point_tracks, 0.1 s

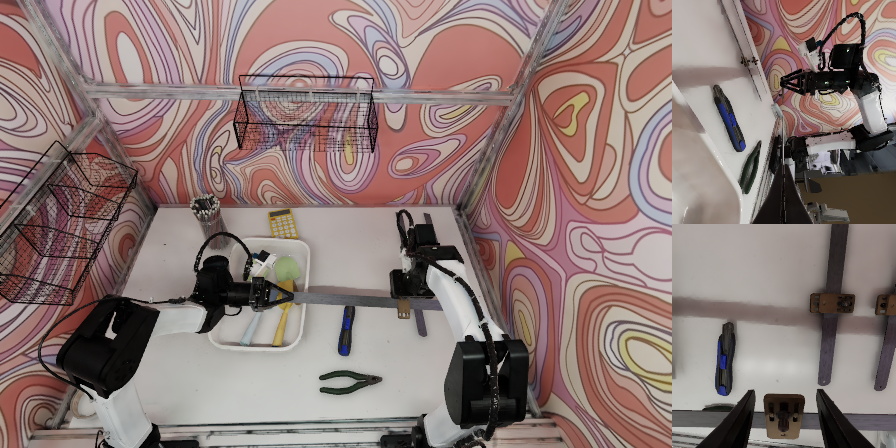R 176 180 862, -12 46 88, 99 4 11, 57. L -119 182 826, 99 7 10, 12 -44 -89, 1. Camera 910, 3 -64 -76
0: (418.7, 278.4, 0.756)
1: (388.9, 292.3, 0.858)
2: (417.4, 292.7, 0.867)
10: (239.9, 294.0, 0.814)
11: (288.6, 295.3, 0.816)
12: (288.7, 297.4, 0.835)

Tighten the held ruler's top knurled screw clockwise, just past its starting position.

0: (419.3, 277.6, 0.754)
1: (388.9, 290.9, 0.856)
2: (417.9, 292.1, 0.864)
10: (239.9, 294.0, 0.814)
11: (288.6, 295.4, 0.817)
12: (288.7, 297.3, 0.835)
